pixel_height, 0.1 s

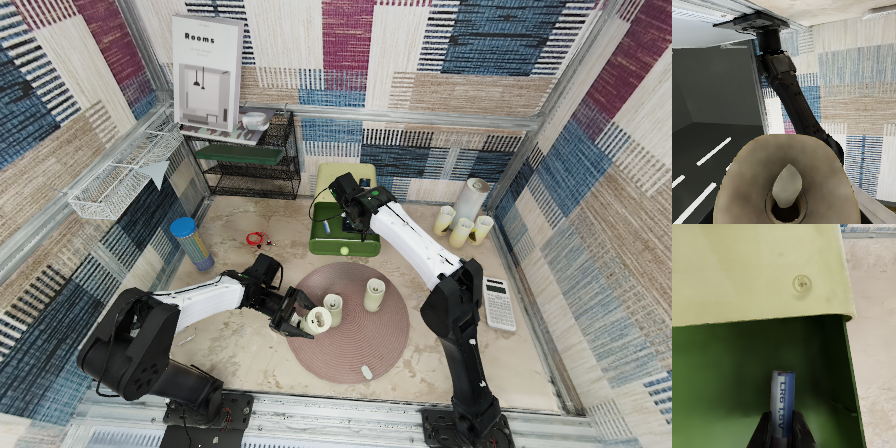R 90 618 549, 16 81 57, 98 -9 -16, 14. L -42 653 265, 92 7 -39, 39 -13 91, 52. Camera 817, 1 75 66, 100 -1 0

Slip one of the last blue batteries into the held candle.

R370207270517499505486 L314324164500500500459
